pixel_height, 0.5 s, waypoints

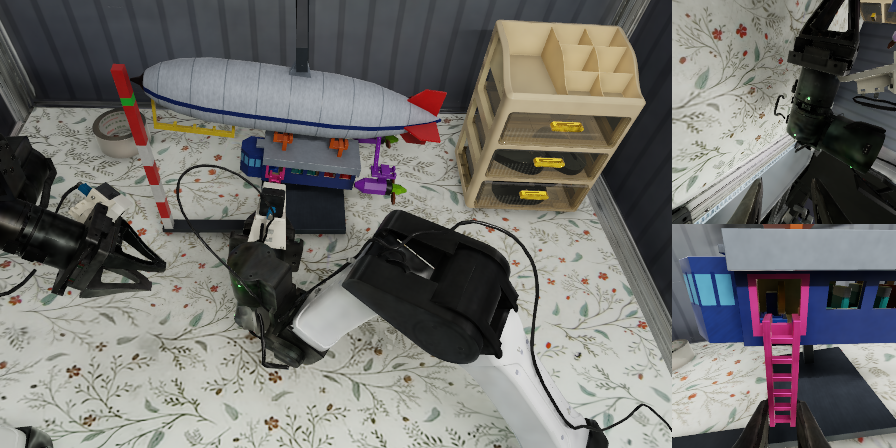R -70 592 502, 1 3 100, 99 14 -1, 17. L -205 533 343, 80 60 1, 59 -78 22, 33. Camera 696, 4 78 63, 100 -5 0

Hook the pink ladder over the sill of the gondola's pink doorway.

R271212107501496501484 L148274163500501501501
